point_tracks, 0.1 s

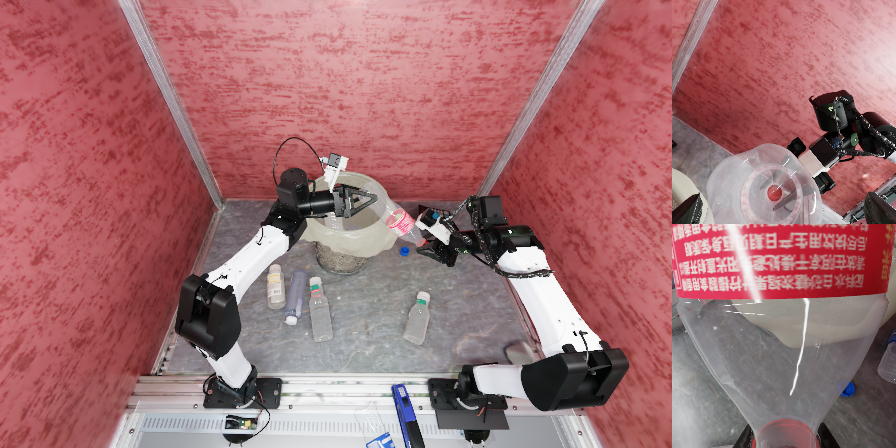R 238 59 744, -61 12 79, 48 -74 48, 29. L 79 -70 676, 99 -15 7, 10 25 -96, 89. Camera 882, 1 -64 -77
0: (465.8, 242.7, 0.650)
1: (419.9, 252.5, 0.733)
2: (425.6, 238.7, 0.756)
10: (320.0, 202.6, 0.668)
11: (372.8, 199.4, 0.624)
12: (363.3, 192.7, 0.729)

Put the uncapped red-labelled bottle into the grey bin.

0: (465.8, 242.7, 0.650)
1: (421.6, 248.3, 0.739)
2: (424.0, 242.6, 0.749)
10: (325.7, 202.8, 0.680)
11: (375.8, 197.6, 0.657)
12: (368.9, 193.9, 0.724)
